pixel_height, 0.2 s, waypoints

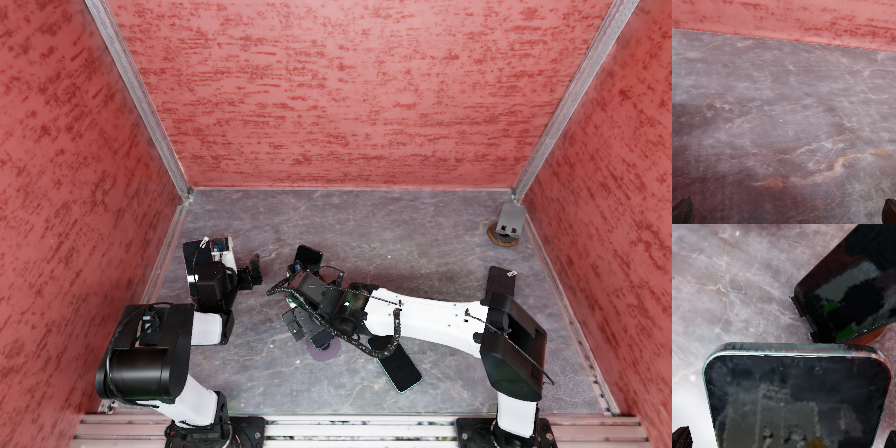R -61 755 363, -35 81 46, 79 0 61, 93. L -255 777 511, 1 35 94, 99 -10 2, 95. Camera 881, 0 78 63, 100 0 0

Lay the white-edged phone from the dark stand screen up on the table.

R308307124498499502501 L239260105
